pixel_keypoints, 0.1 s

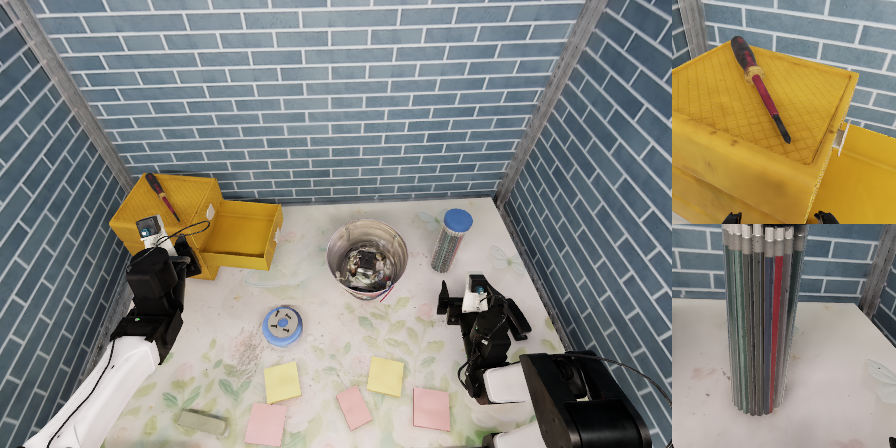R 309 150 849, 10 -65 76, 99 -2 -14, 93. L -349 40 759, -29 -56 78, 95 -27 16, 36. Camera 861, -1 -65 -76

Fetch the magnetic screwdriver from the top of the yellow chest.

L335541515348507532325519526
